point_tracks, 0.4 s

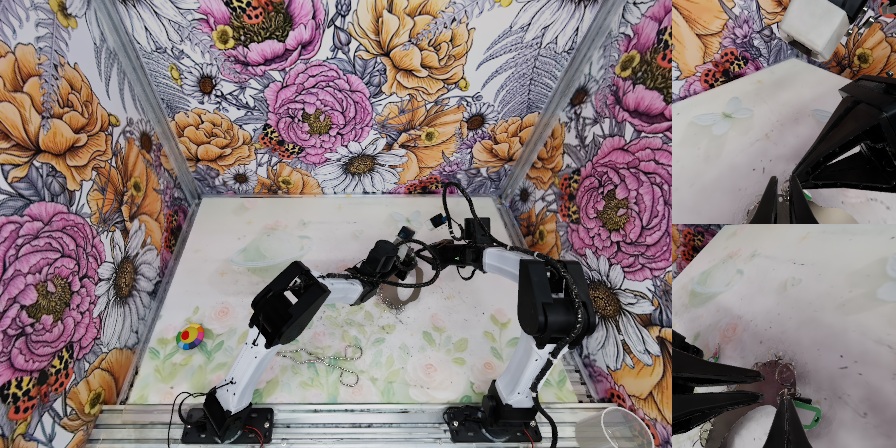R 247 88 975, -72 4 69, 67 -21 71, 1. L 213 78 962, 68 -32 66, 71 53 -47, 9. Camera 886, 0 -65 -76
0: (459.0, 254.9, 0.892)
1: (417.5, 254.8, 0.968)
2: (421.0, 252.9, 0.982)
10: (385.3, 267.5, 0.882)
11: (413.0, 253.7, 0.955)
12: (405.0, 248.1, 0.969)

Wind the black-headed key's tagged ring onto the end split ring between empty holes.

0: (459.5, 252.9, 0.887)
1: (417.8, 252.1, 0.963)
2: (421.2, 250.0, 0.977)
10: (384.0, 271.9, 0.896)
11: (410.8, 259.2, 0.972)
12: (402.8, 253.5, 0.985)
